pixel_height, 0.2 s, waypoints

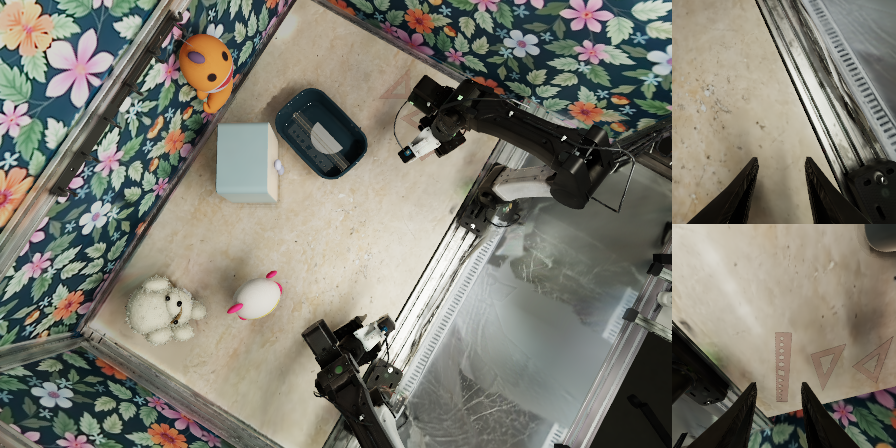R 244 979 307, 1 100 -1, -55 1 83, 45. L 80 1012 -153, 47 81 36, 60 1 -80, 49. Camera 1088, 0 99 10, 100 0 0

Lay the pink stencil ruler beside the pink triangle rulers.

done
